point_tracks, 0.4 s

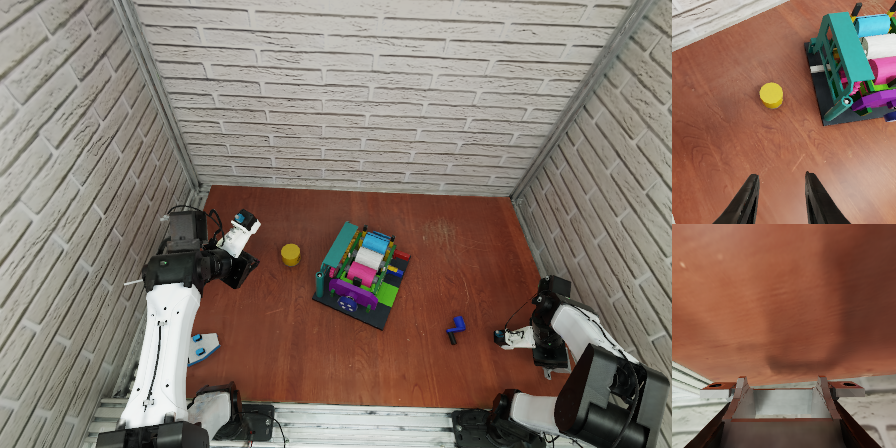R 529 321 844, 42 63 65, 23 -77 60, 63. L -196 80 757, 34 1 94, 84 45 -31, 34. Camera 905, 4 -61 -79
0: (547.4, 332.2, 0.766)
1: (550.3, 369.9, 0.819)
2: (545.4, 336.6, 0.869)
10: (211.5, 265.1, 0.644)
11: (257.5, 265.5, 0.749)
12: (239.4, 253.9, 0.765)

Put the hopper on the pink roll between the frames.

0: (550.0, 328.8, 0.758)
1: (551.0, 364.2, 0.816)
2: (547.5, 335.2, 0.859)
10: (211.5, 265.1, 0.644)
11: (257.7, 265.6, 0.749)
12: (239.2, 253.8, 0.766)
